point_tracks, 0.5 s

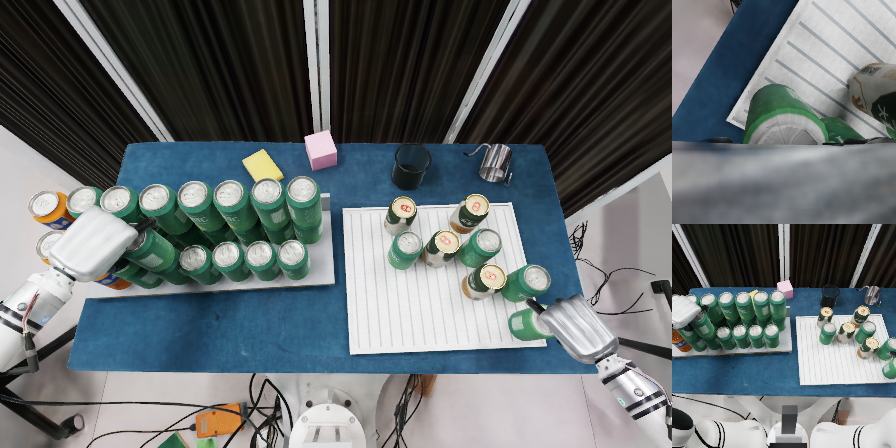R 429 197 727, -8 27 96, -59 -79 18, 85, tips -28 77 137, -35 147 143, -42 84 99, -60 84 95, -65 80 62. L -357 35 643, 17 16 97, 61 -79 3, 75, tips 19 80 135, 31 144 144, 34 83 89, 46 79 72, 62 74 65. Camera 861, 0 -38 -93
0: (592.7, 320.7, 0.612)
1: (565.7, 343.5, 0.718)
2: (529.9, 300.0, 0.736)
3: (-0.028, 0.077, 0.137)
4: (-0.035, 0.147, 0.143)
5: (-0.042, 0.084, 0.099)
6: (-0.060, 0.084, 0.095)
7: (-0.065, 0.080, 0.062)
10: (79.2, 234.4, 0.527)
11: (153.6, 222.4, 0.645)
12: (120.4, 264.4, 0.642)
13: (0.019, 0.080, 0.135)
14: (0.031, 0.144, 0.144)
15: (0.034, 0.083, 0.089)
16: (0.046, 0.079, 0.072)
17: (0.062, 0.074, 0.065)

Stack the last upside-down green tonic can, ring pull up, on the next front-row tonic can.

0: (588.5, 321.7, 0.623)
1: (563.4, 345.4, 0.728)
2: (526.0, 299.5, 0.748)
3: (-0.028, 0.078, 0.137)
10: (62.4, 225.4, 0.494)
11: (145.4, 213.1, 0.612)
12: (107.4, 260.9, 0.609)
13: (0.019, 0.081, 0.135)
